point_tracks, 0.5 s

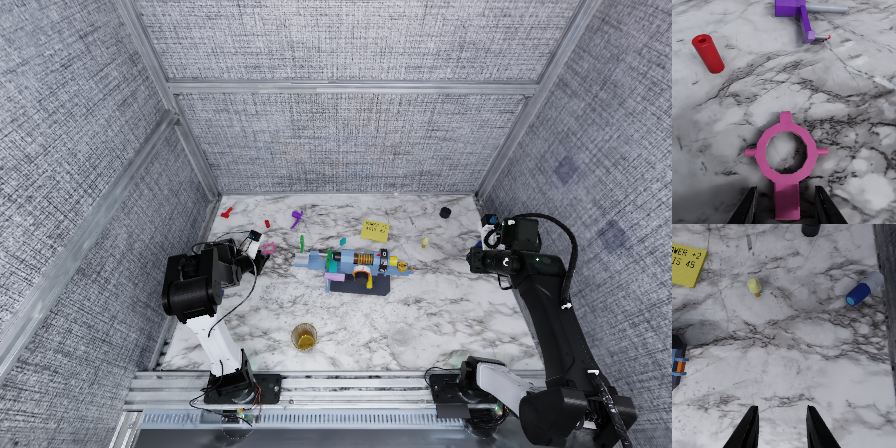R 388 94 776, 0 4 100, 100 1 0, 30. L -267 113 1019, 37 -20 91, 89 36 -28, 36. Camera 878, 0 -63 -78
0: (500.8, 261.8, 0.656)
1: (466.6, 257.8, 0.776)
2: (484.5, 258.0, 0.776)
10: (240.5, 266.0, 0.910)
11: (269.1, 257.8, 1.011)
12: (256.5, 251.9, 1.027)

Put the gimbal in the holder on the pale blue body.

0: (500.9, 261.9, 0.656)
1: (466.6, 257.8, 0.776)
2: (484.5, 258.0, 0.776)
10: (240.6, 266.0, 0.910)
11: (265.3, 256.1, 1.016)
12: (260.3, 253.8, 1.022)
